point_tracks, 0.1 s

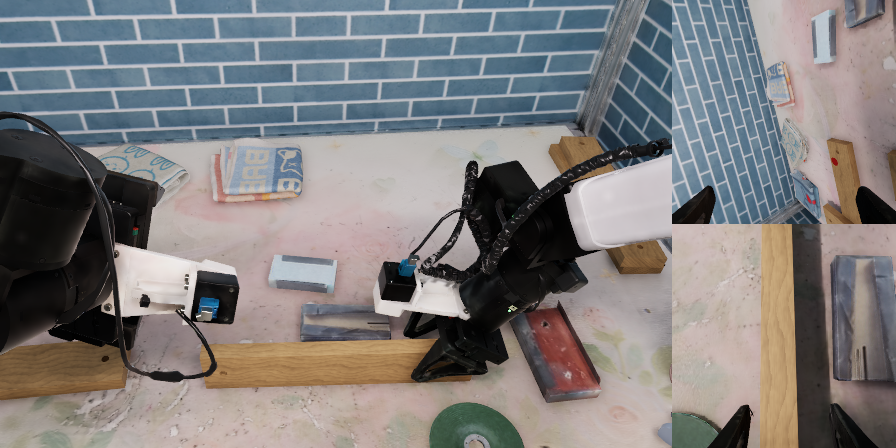R 92 142 629, -60 61 52, -5 -67 74, 54. L -168 18 493, 18 -16 97, -20 96 20, 93. Camera 561, 3 -75 -66
0: (498.9, 292.1, 0.567)
1: (423.9, 380.4, 0.602)
2: (413.3, 324.9, 0.656)
10: (52.4, 280.6, 0.377)
11: (135.5, 305.0, 0.504)
12: (153.2, 182.1, 0.482)

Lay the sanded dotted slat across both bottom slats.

0: (500.4, 299.7, 0.569)
1: (426.2, 386.5, 0.605)
2: (415.9, 333.4, 0.657)
10: (52.1, 280.5, 0.376)
11: (135.3, 305.4, 0.504)
12: (153.0, 181.3, 0.481)
